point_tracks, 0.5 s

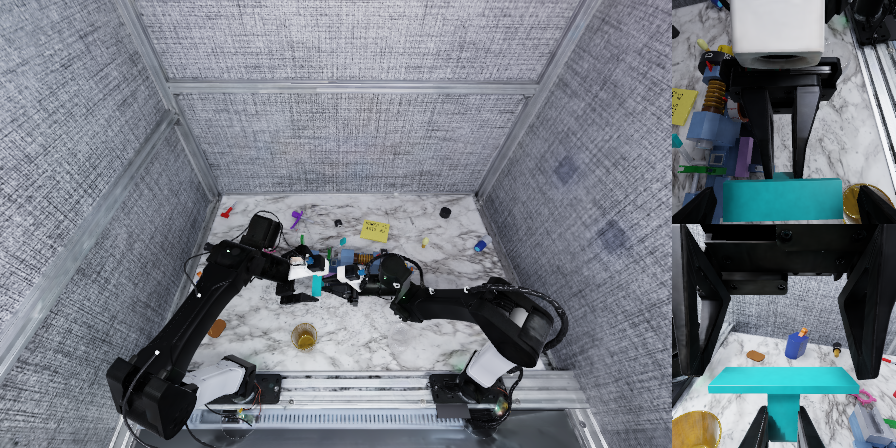R -31 160 736, -100 0 5, 2 -88 48, 17. L -54 143 703, 73 35 58, -4 87 -49, 91. Camera 878, 0 -63 -78
0: (370.0, 285.0, 0.731)
1: (324.0, 291.5, 0.727)
2: (324.6, 277.7, 0.745)
10: (273.3, 268.1, 0.633)
11: (312.8, 302.8, 0.676)
12: (316.0, 260.0, 0.730)

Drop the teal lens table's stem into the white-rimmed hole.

0: (370.0, 285.0, 0.731)
1: (324.2, 288.7, 0.731)
2: (324.5, 280.5, 0.742)
10: (274.7, 269.4, 0.637)
11: (313.4, 303.2, 0.684)
12: (315.9, 260.2, 0.737)
